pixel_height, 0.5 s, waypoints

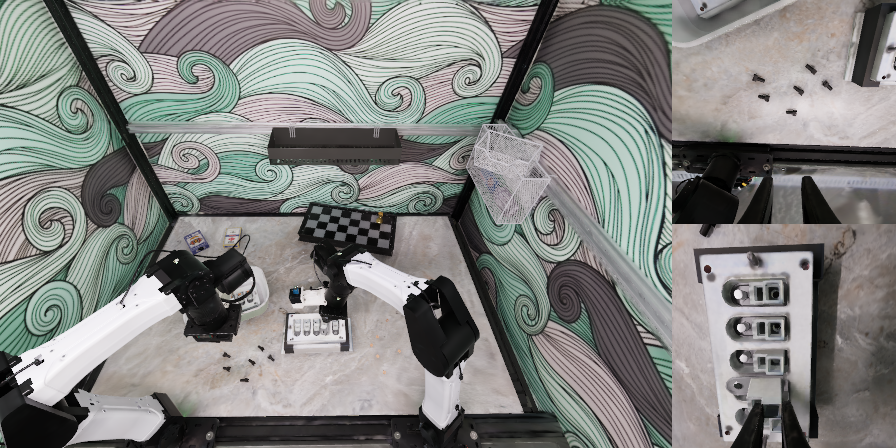R -19 760 380, -25 96 -9, -1 9 100, 13. L -243 654 278, -1 100 0, 100 1 4, 20. Camera 854, 1 72 69, 100 -1 0

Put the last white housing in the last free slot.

R329315093499500500487 L224337200500500500499
